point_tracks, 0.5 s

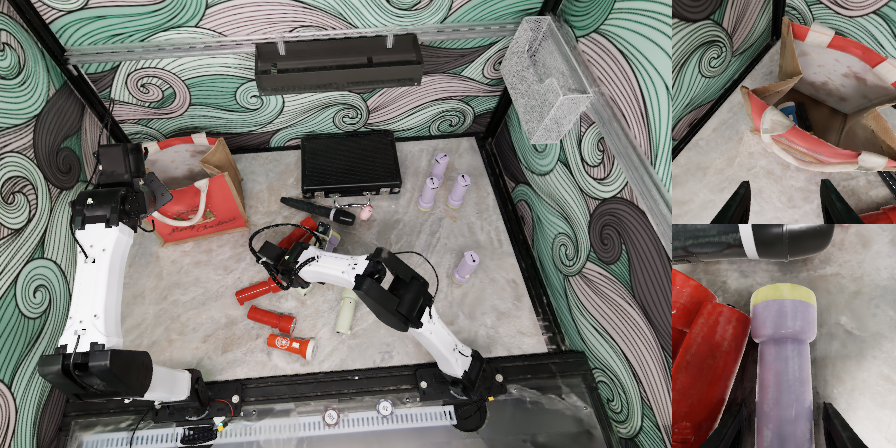R -42 97 1051, 27 -10 96, 91 35 -22, 53. L -404 -57 825, -31 -12 94, 78 -60 18, 46. Camera 979, -2 -50 -87
0: (305.5, 269.0, 0.936)
1: (308.5, 254.7, 1.059)
2: (332.7, 264.6, 1.043)
10: (137.4, 200.9, 0.712)
11: (160.5, 188.2, 0.831)
12: (133.6, 206.5, 0.819)

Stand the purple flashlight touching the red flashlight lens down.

0: (306.5, 270.3, 0.939)
1: (309.1, 257.1, 1.062)
2: (333.0, 266.7, 1.047)
10: (137.4, 200.9, 0.712)
11: (160.6, 188.4, 0.831)
12: (133.8, 206.5, 0.819)
